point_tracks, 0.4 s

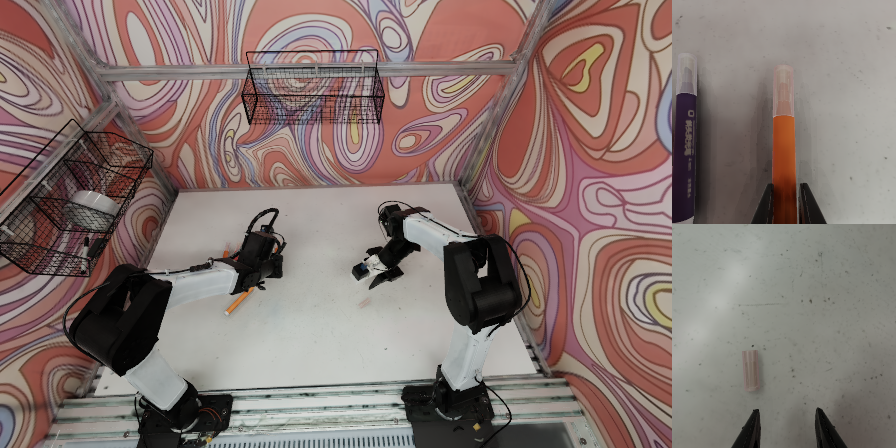R 91 162 802, -47 70 53, -54 -71 46, 35. L -193 117 877, 8 -1 100, 100 3 -8, 14. Camera 792, -1 -63 -78
0: (393.0, 253.7, 0.738)
1: (374.3, 289.2, 0.789)
2: (362.7, 273.5, 0.814)
10: (260.1, 268.3, 0.758)
11: (278.8, 262.1, 0.876)
12: (268.2, 261.6, 0.879)

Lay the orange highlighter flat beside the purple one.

0: (396.7, 257.9, 0.745)
1: (378.4, 296.2, 0.781)
2: (366.1, 281.0, 0.811)
10: (261.8, 268.9, 0.775)
11: (274.2, 261.5, 0.896)
12: (267.9, 261.7, 0.895)
